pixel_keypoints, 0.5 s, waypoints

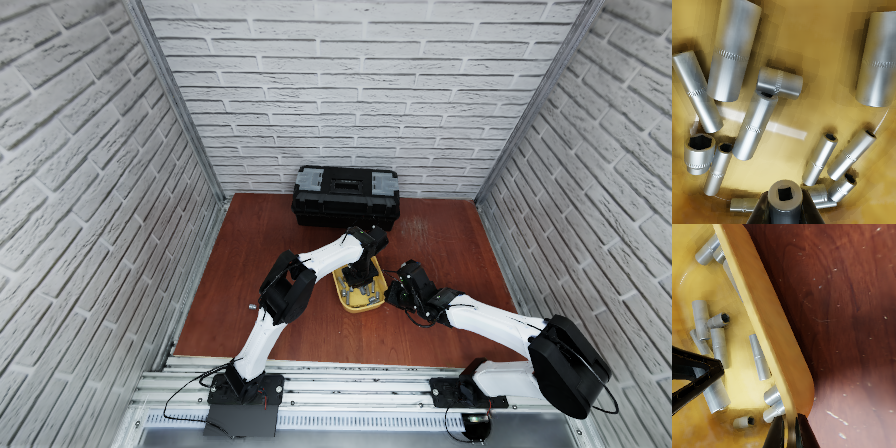R 169 227 874, -37 13 92, 85 45 28, 7. L 82 206 908, 8 66 74, 93 -32 18, 16. Camera 891, 1 -63 -78

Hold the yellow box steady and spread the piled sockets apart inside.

R575611501550604502554607499 L517546512521574510515573522
